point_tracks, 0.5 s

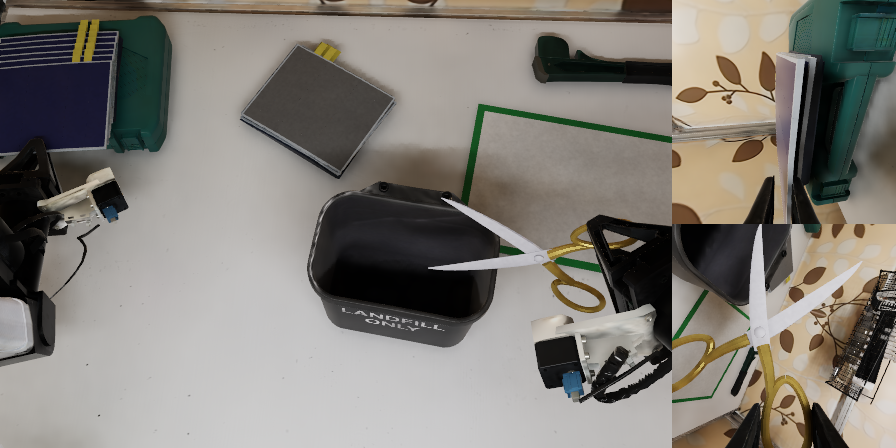R 228 16 642, -34 -52 79, -39 -68 -62, 35. L -363 -86 929, -4 -84 53, 4 53 85, 13. Camera 908, -4 -39 -92
0: (711.1, 333.4, 0.547)
1: (612.6, 265.0, 0.659)
2: (601.4, 221.1, 0.625)
10: (20.0, 237.6, 0.865)
11: (42.5, 161.4, 0.943)
12: (32.4, 144.9, 0.915)

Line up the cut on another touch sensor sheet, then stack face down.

0: (711.1, 333.4, 0.547)
1: (609.1, 251.6, 0.648)
2: (605.0, 235.7, 0.636)
10: (11.3, 226.3, 0.842)
11: (37.2, 149.5, 0.920)
12: (30.9, 138.4, 0.904)
